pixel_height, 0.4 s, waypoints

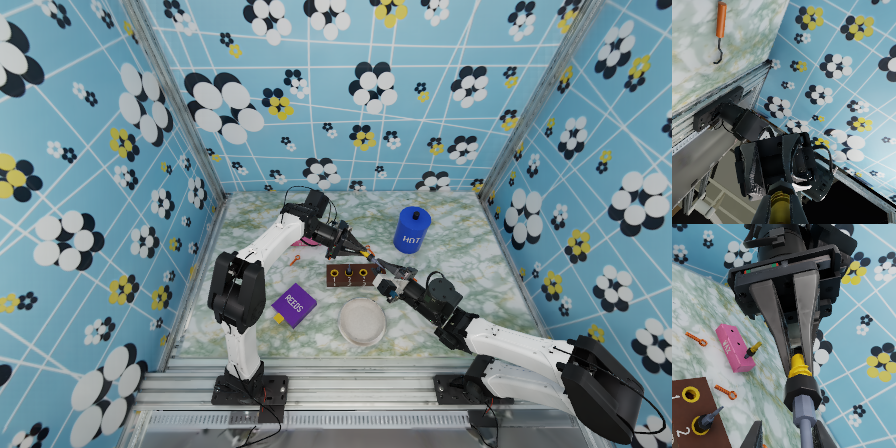R 111 659 379, -70 4 72, 50 -70 52, 28. L 68 647 421, 91 29 -29, 39 -83 39, 11. Camera 884, 0 78 62, 100 1 0

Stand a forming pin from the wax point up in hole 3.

R377263237502499503499 L362251237500500500489
